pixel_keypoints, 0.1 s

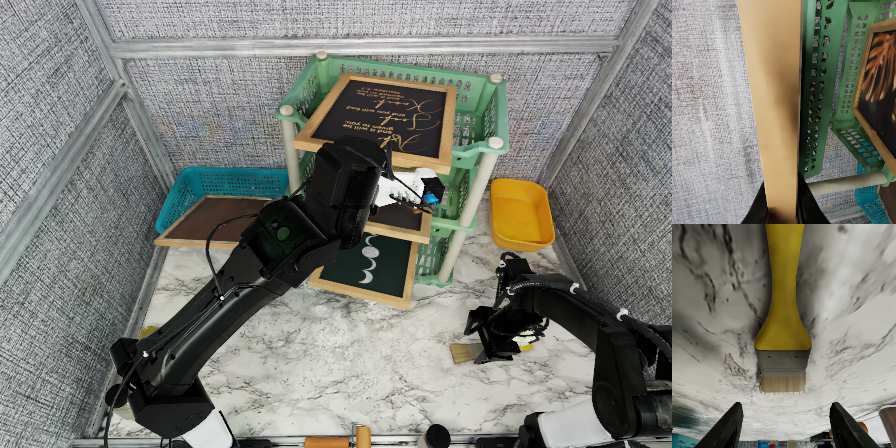R 313 276 867, -36 64 68, 11 75 -65, 62. L 54 -111 598, 27 -62 74, -4 76 65, 14. Camera 893, -1 -64 -77

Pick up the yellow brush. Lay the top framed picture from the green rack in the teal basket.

R672644504633653509646708505 L516459500533402492535386508
